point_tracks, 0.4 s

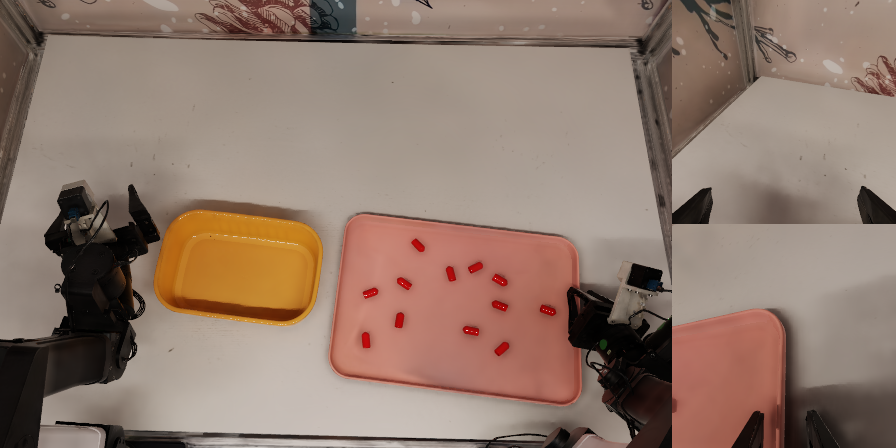R 383 113 939, -13 -53 84, 93 22 29, 25. L -344 -31 885, -29 -78 55, 95 -28 10, 88. Camera 930, 0 -37 -93
0: (623.0, 351.4, 0.838)
1: (570.4, 293.9, 0.932)
2: (594.0, 299.3, 0.945)
10: (108.3, 270.2, 0.819)
11: (137.8, 192.5, 0.891)
12: (64.7, 212.8, 0.879)

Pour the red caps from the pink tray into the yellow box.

0: (616.0, 353.8, 0.847)
1: (565.7, 296.5, 0.942)
2: (588.9, 302.2, 0.954)
